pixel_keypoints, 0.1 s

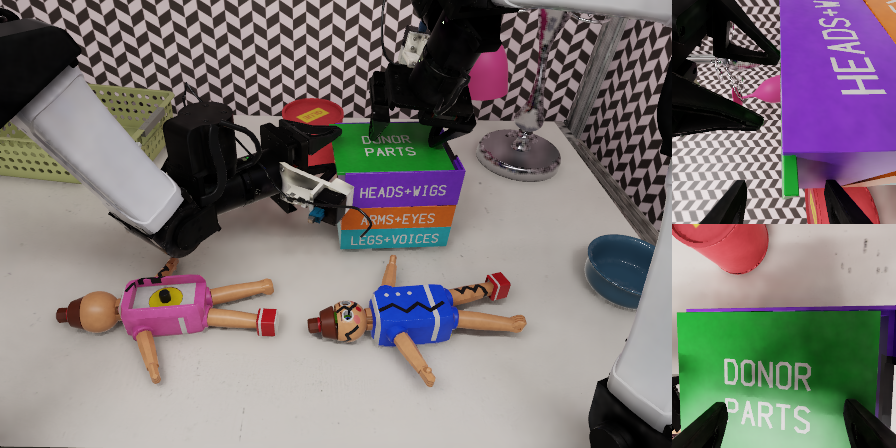R 91 -119 638, -23 47 85, 97 8 22, 81. L -7 -98 643, 79 -35 50, -5 77 63, 51. Camera 480, 3 -76 -65

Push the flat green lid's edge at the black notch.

R605266499534361499601373497 L417433500493422498496359502
